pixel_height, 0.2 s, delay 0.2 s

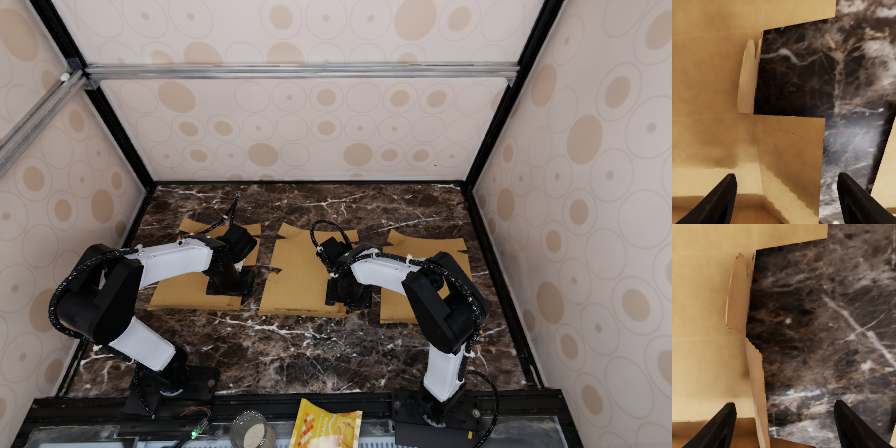R 46 862 416, 0 99 13, 100 1 -9, 73. L -264 861 442, -1 99 11, 100 2 -7, 73. Camera 887, 1 78 62, 100 -1 0

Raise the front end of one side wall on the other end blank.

R348301023501498515454 L236293024502498514453
